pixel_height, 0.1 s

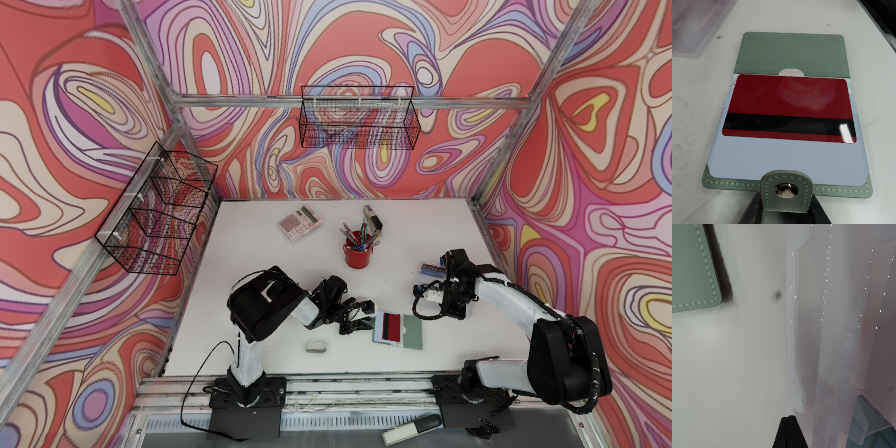R 348 835 345, 2 100 9, 28 -9 96, 0. L 110 875 309, 86 51 -9, -9 -2 -100, 21. Camera 888, 0 77 63, 100 -1 0

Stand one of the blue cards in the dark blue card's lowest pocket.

R453302089501500498500 L369323013500500500493
